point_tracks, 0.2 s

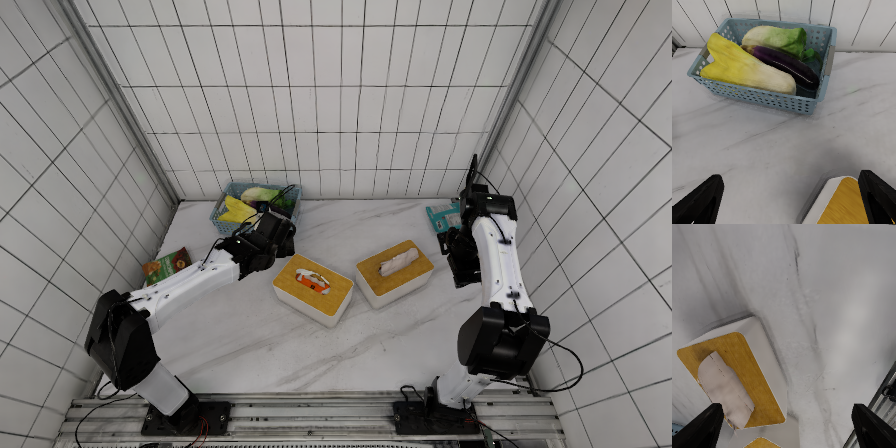R 297 112 786, 1 58 81, 15 80 -58, 93. L -192 43 871, -15 -17 97, 99 -6 14, 93. Camera 885, 0 -65 -76
0: (468.3, 242.8, 0.688)
1: (444.8, 249.0, 0.818)
2: (460.9, 288.2, 0.753)
10: (264.8, 249.9, 0.754)
11: (288.3, 237.9, 0.879)
12: (247.5, 240.5, 0.863)

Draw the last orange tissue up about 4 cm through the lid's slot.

0: (468.3, 242.8, 0.688)
1: (444.8, 248.9, 0.818)
2: (460.9, 288.3, 0.753)
10: (261.5, 244.8, 0.735)
11: (287.1, 228.7, 0.855)
12: (245.6, 233.0, 0.844)
